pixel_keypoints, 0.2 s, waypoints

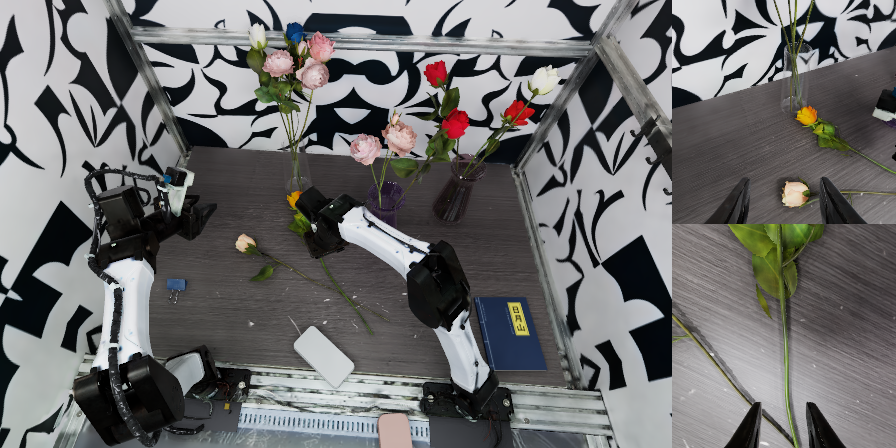R -36 66 958, -15 35 93, 91 -31 27, 29. L -302 -47 817, 44 -44 78, 87 41 -26, 46. Camera 928, 1 -54 -84

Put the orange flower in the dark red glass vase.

R493519499481548499495540496 L325504500381479499356460501
